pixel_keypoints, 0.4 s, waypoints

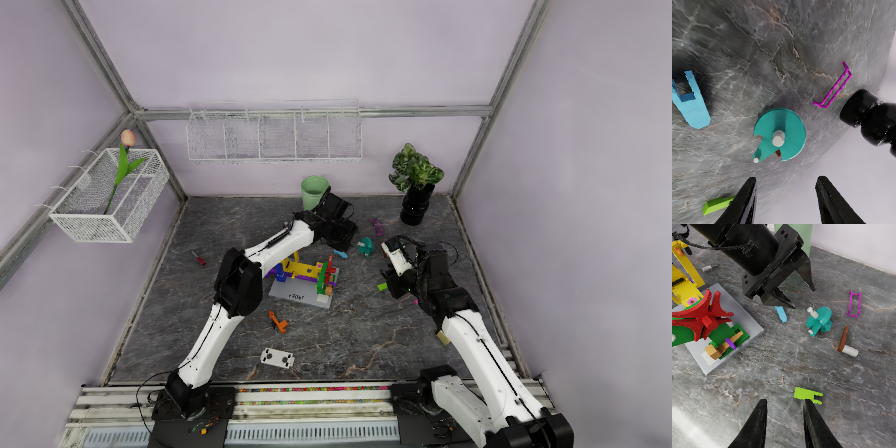R 142 127 793, -43 -12 89, 84 -42 35, 29. L 60 51 972, 55 24 80, 41 -91 -1, 41. Camera 878, 0 -63 -77

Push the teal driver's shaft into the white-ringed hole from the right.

R580588501543576499559561503 L499517519523513515515541514
